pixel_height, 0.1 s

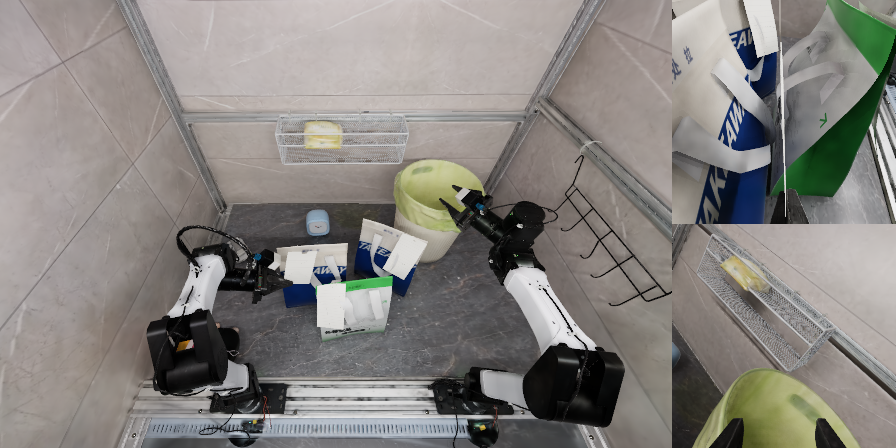R 301 503 530, -59 -5 81, 67 -59 45, 44. L -136 669 362, 93 35 11, 15 -8 -99, 0. Camera 887, 0 76 65, 100 1 0

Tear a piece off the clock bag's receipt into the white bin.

R450195382501502499497 L298258289527515516499
